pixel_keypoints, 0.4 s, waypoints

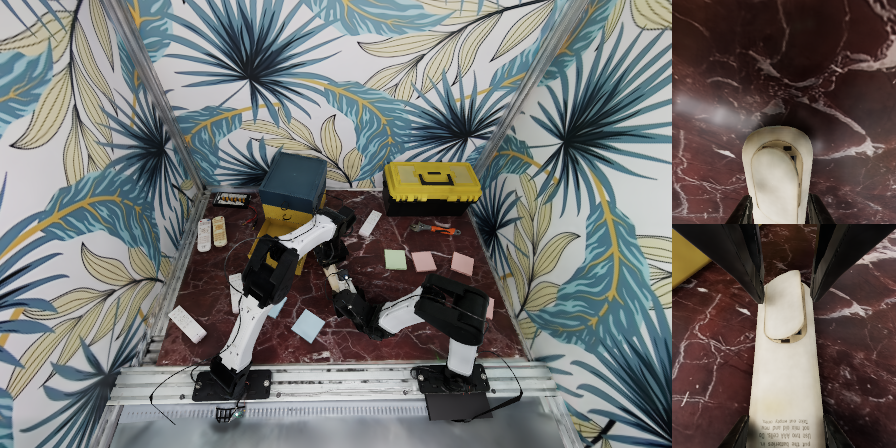R 16 225 943, -34 -25 91, 92 -30 26, 44. L -16 141 966, -1 63 78, 92 -31 26, 33. Camera 901, 5 -60 -80

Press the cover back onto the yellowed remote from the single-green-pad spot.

R519627500502601506507597494 L495528488500555487490561492
